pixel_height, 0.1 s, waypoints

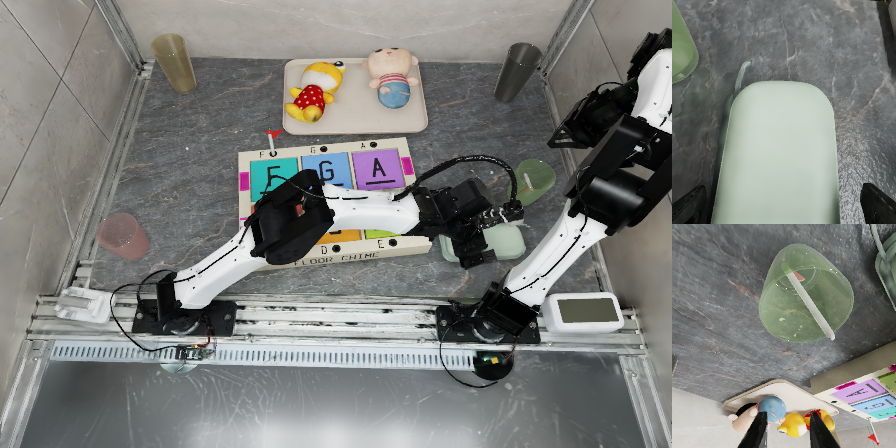R 454 652 529, -31 93 19, -60 -4 -80, 27. L 324 791 368, 71 70 7, 9 0 -100, 92. Camera 840, 0 89 45, 100 -1 0

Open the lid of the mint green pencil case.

R558138188501501500501 L481242038500500501501
